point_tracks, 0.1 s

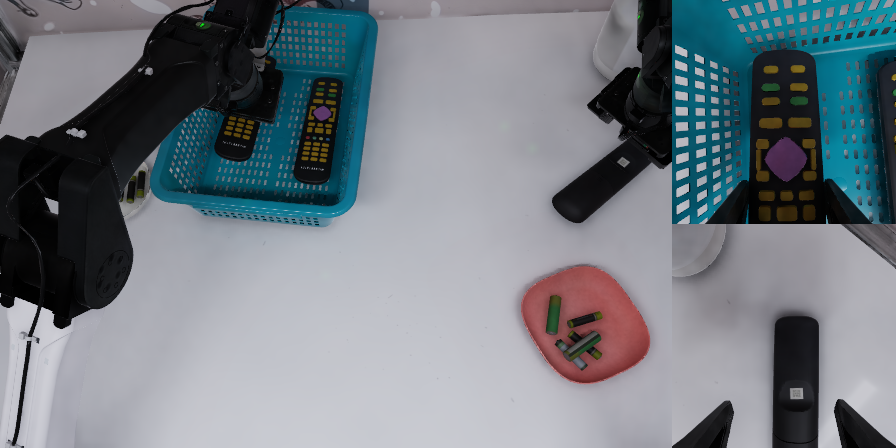R 403 -120 792, 27 21 94, 63 70 -34, 72. L -127 -178 842, -4 -1 100, 98 21 4, 49. Camera 724, -3 -47 -88
0: (655.7, 98.8, 0.679)
1: (607.9, 113.2, 0.807)
2: (661.9, 157.6, 0.776)
10: (236.4, 81.2, 0.722)
11: (271.1, 105.8, 0.843)
12: (223.6, 95.2, 0.841)

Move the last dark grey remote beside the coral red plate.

0: (648.2, 108.4, 0.691)
1: (604.0, 127.2, 0.819)
2: (659.1, 169.7, 0.783)
10: (233.1, 82.2, 0.723)
11: (250.6, 104.2, 0.844)
12: (232.0, 99.8, 0.841)
